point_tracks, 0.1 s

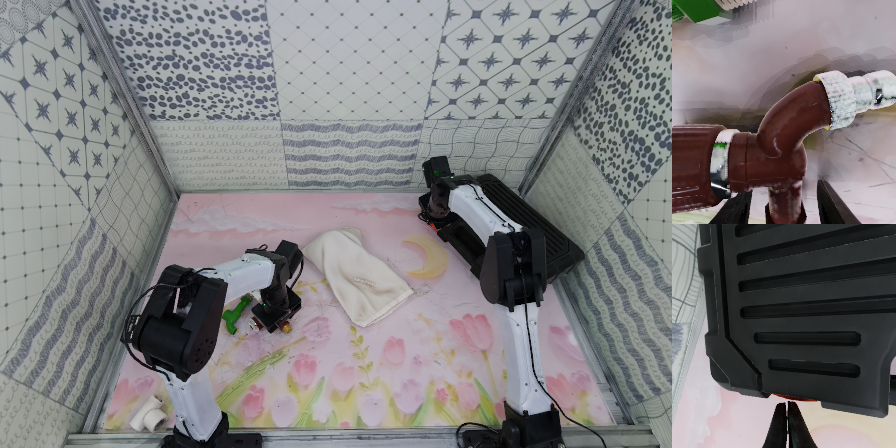R 283 -22 1068, 14 23 96, 44 86 -27, 0. L -138 243 924, -1 65 76, 71 -53 47, 45. Camera 883, 0 -64 -77
0: (439.8, 204.8, 0.953)
1: (432.8, 213.5, 1.071)
2: (436.4, 219.5, 1.066)
10: (274.9, 297.5, 0.833)
11: (290.5, 313.5, 0.939)
12: (270.1, 330.6, 0.909)

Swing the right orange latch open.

0: (442.7, 205.1, 0.962)
1: (435.5, 214.0, 1.080)
2: (439.1, 219.9, 1.074)
10: (274.1, 293.6, 0.821)
11: (290.5, 310.0, 0.927)
12: (269.5, 327.4, 0.897)
